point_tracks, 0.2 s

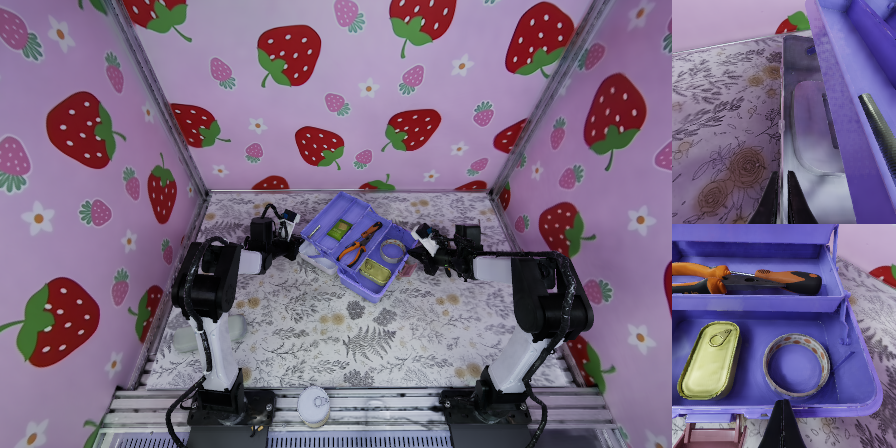R 235 89 950, -69 -6 72, 58 -64 50, 0. L -116 51 1010, 56 -18 81, 81 34 -48, 7. Camera 877, 0 -63 -78
0: (448.8, 258.1, 0.863)
1: (410.3, 255.0, 0.945)
2: (413.2, 250.5, 0.955)
10: (274.5, 248.6, 0.914)
11: (304.0, 241.0, 1.004)
12: (297.8, 238.0, 1.017)

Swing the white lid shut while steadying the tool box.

0: (448.1, 260.3, 0.872)
1: (410.2, 258.2, 0.954)
2: (413.1, 253.8, 0.965)
10: (275.8, 246.7, 0.890)
11: (300.8, 238.2, 0.992)
12: (295.9, 235.2, 0.998)
